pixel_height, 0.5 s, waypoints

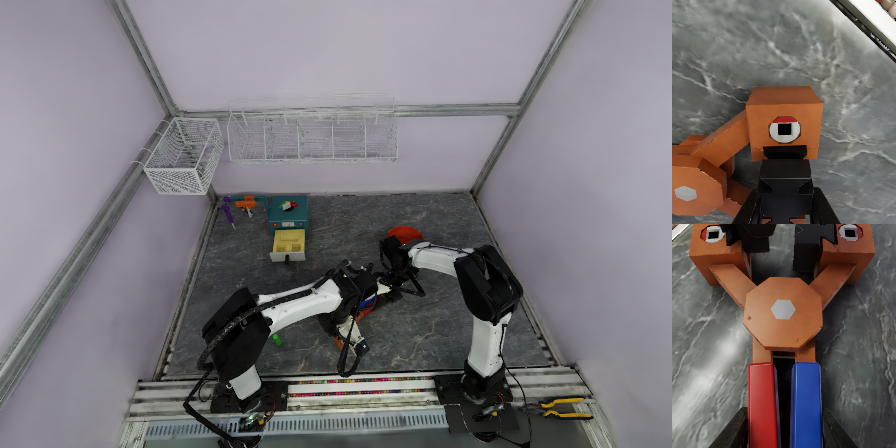R 112 845 354, -60 71 -37, -53 0 85, 40. L 2 810 266, -5 100 -2, -80 -5 -59, 29. Camera 873, 0 78 63, 100 0 0

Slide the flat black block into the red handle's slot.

R371302027501500497460 L336328051502500495488
